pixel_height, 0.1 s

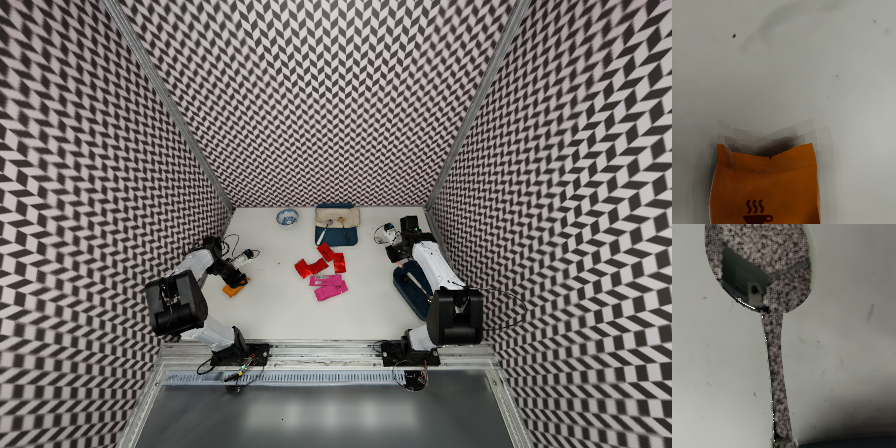R 223 758 454, -15 92 37, 92 -1 39, 11. L -429 841 393, 15 98 14, 73 -1 -68, 78. Camera 899, -1 78 63, 100 1 0

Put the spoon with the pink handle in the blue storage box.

R398260151501493502489 L240277058500500500501
